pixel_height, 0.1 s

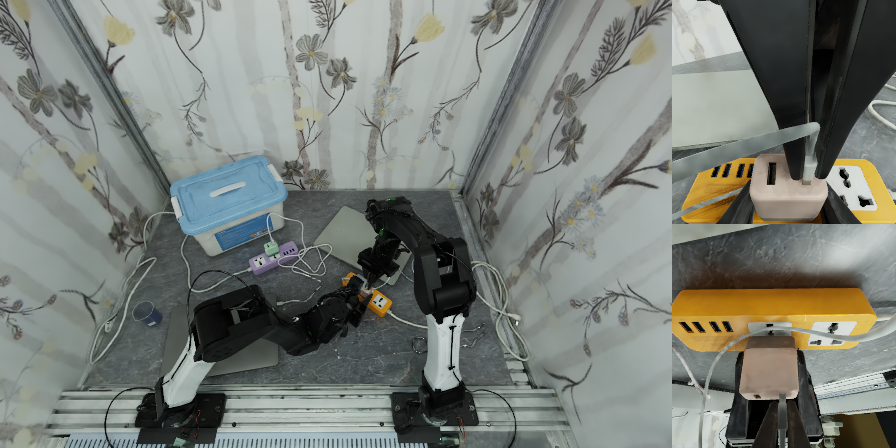R 93 791 422, -29 88 -38, 76 -3 -65, 6. L 79 836 418, 62 29 73, 76 0 -65, 41. Camera 887, 0 78 63, 100 0 0

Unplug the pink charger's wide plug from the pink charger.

R371280121501499501494 L361299027496501509459
